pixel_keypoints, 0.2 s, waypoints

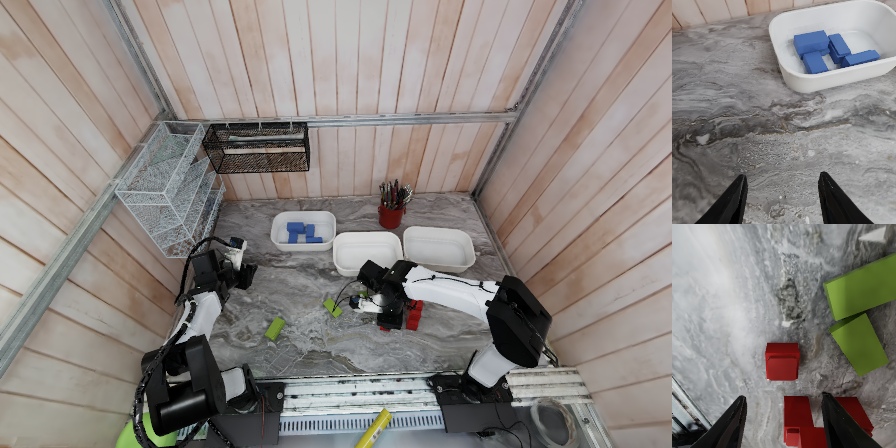R 154 281 836, 3 63 77, 19 -76 62, 55. L -284 135 893, 21 -18 96, 97 18 -18, 51. Camera 897, -2 -63 -78

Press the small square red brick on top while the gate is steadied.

R556615500550656504552624497 L390584500423566499401559501
